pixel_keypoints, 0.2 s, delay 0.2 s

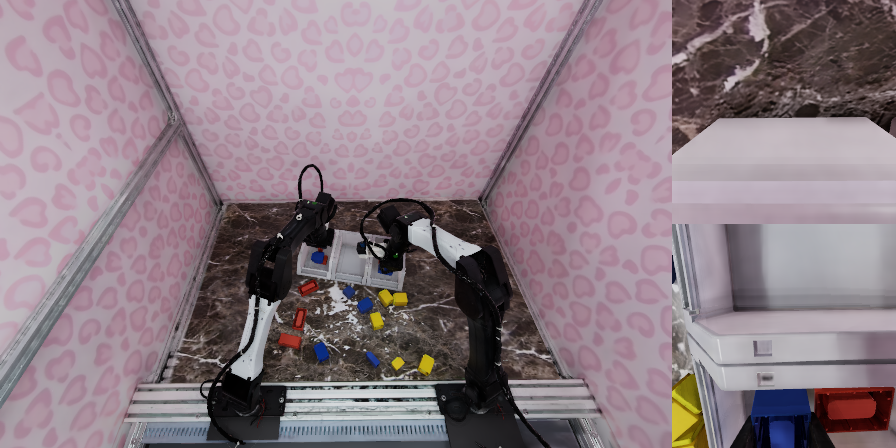R 166 146 948, -16 61 78, 17 -76 63, 31. L -56 82 1040, 4 49 87, 98 13 -12, 16. Camera 889, -1 -64 -77

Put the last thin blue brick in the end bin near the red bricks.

R561528475549571473550547483 L481504477491529478478527480
